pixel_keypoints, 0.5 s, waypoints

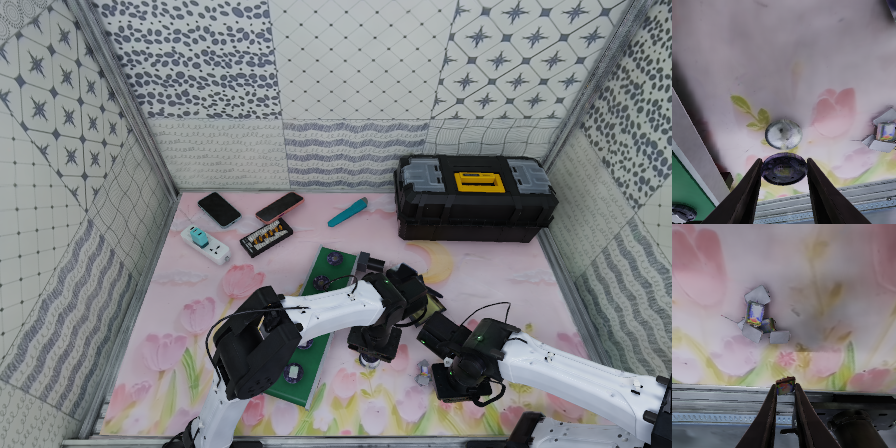R 238 349 783, 0 64 77, 100 -6 5, 16. L 79 286 847, -1 65 76, 94 27 -21, 43. Camera 887, 0 -64 -77

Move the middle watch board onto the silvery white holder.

R629722500606752500621750500 L539654527545693526524682523
